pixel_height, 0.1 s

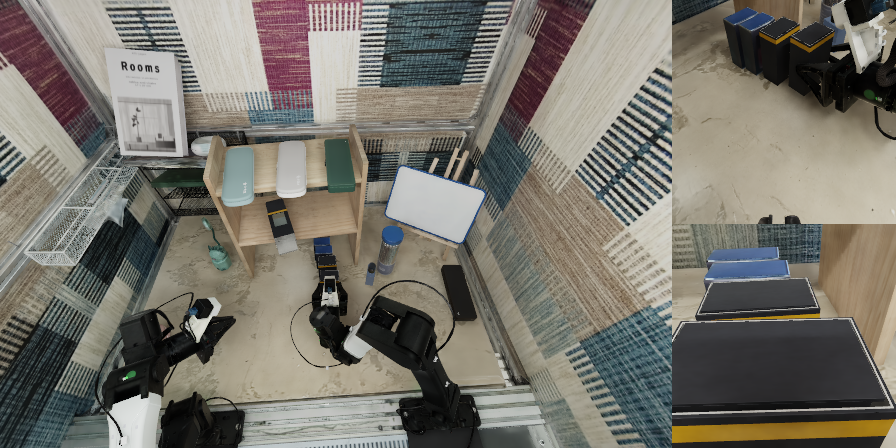R -23 830 432, -3 18 98, 100 2 3, 61. L -265 689 264, 64 43 64, 71 0 -71, 6. Camera 900, 0 77 64, 100 0 0

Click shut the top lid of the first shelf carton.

R330283070501499501498 L229321211500500500499
